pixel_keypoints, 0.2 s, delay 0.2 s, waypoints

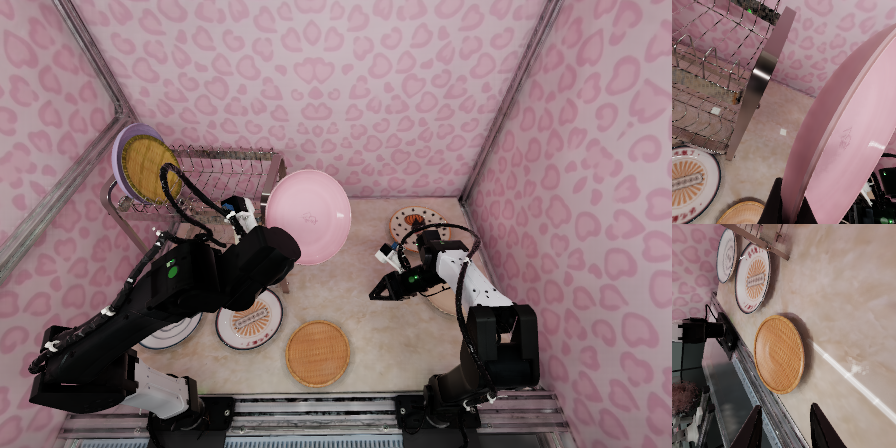R 107 188 794, -79 44 43, 55 18 82, 32. L -121 32 598, 10 -34 94, 90 -37 -23, 8. Camera 890, -1 -64 -77

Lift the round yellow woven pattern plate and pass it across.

R575595520529616509539618517 L406551467428499468419504463
